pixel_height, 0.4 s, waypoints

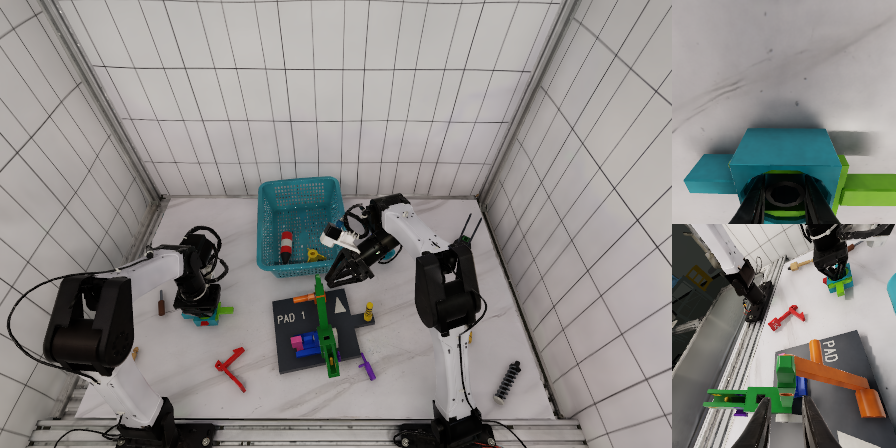R -8 703 425, -79 43 -43, -19 50 84, 22. L -345 855 417, -3 100 -2, 100 3 5, 25. Camera 886, 0 76 65, 100 0 0

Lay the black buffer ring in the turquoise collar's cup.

R332280183500500500499 L206310033503500498489
